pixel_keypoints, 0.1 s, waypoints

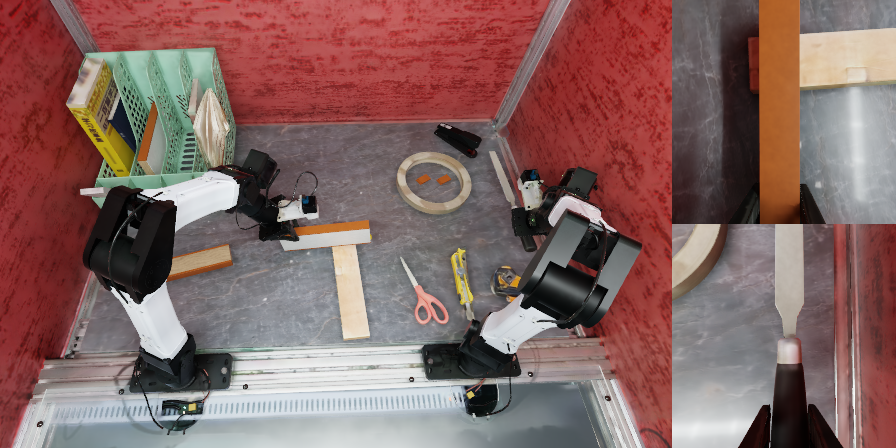R 455 -3 911, 7 6 100, 99 -10 -7, 22. L -101 22 901, 52 44 73, 4 84 -54, 22. Camera 848, 1 -53 -85

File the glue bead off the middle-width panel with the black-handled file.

R698489459672494464680493465 L426479500459519506459509493
